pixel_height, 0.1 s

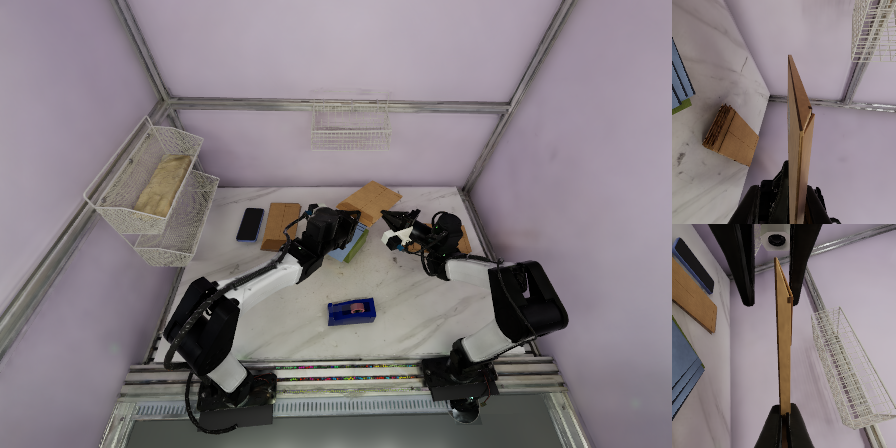R 163 632 530, -82 -3 57, 17 -96 21, 5. L 73 620 503, 59 28 76, 19 -96 21, 28. Camera 875, 2 79 61, 100 -3 0

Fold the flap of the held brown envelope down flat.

R384215240499500500495 L356216260501500499496
